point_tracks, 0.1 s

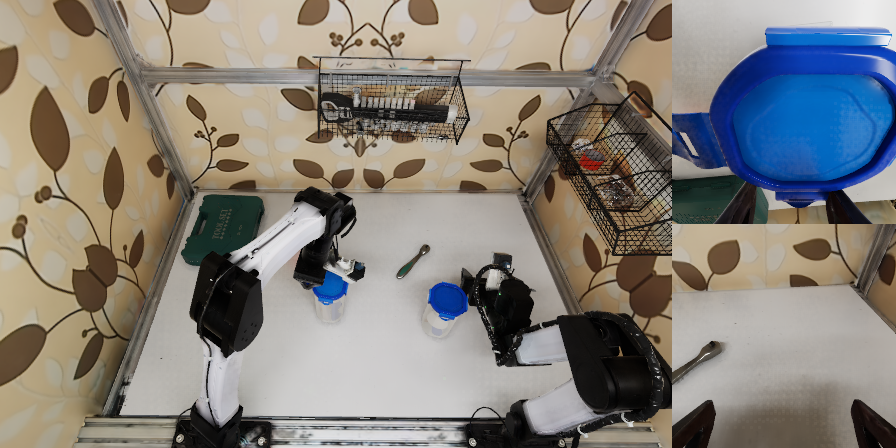R 376 128 925, 8 -51 86, 100 8 -5, 95. L -62 123 859, -18 61 77, -19 75 -63, 50. Camera 885, 0 -64 -77
0: (497.8, 307.4, 0.822)
1: (460.8, 272.3, 0.927)
2: (506.5, 276.2, 0.922)
10: (316.7, 247.7, 0.766)
11: (306.2, 288.8, 0.836)
12: (313.2, 263.9, 0.881)

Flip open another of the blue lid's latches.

0: (497.8, 307.4, 0.822)
1: (460.8, 272.2, 0.927)
2: (506.5, 276.2, 0.922)
10: (310.5, 243.3, 0.756)
11: (309.7, 287.3, 0.825)
12: (315.0, 261.9, 0.870)
